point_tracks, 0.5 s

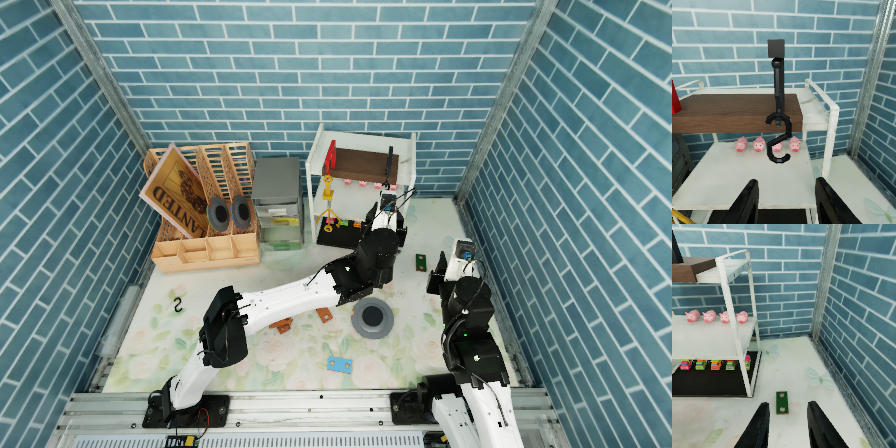R 262 76 702, 18 -64 75, 98 11 -14, 29. L 120 -39 736, 17 -77 62, 99 13 -11, 41. Camera 894, 1 -64 -77
0: (455.4, 300.0, 0.612)
1: (438.5, 255.8, 0.706)
2: (460.4, 258.4, 0.699)
10: (381.5, 248.2, 0.662)
11: (398.1, 209.2, 0.733)
12: (372.8, 206.2, 0.740)

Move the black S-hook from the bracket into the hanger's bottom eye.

10: (383.1, 238.8, 0.678)
11: (396.8, 201.5, 0.751)
12: (372.0, 199.2, 0.756)
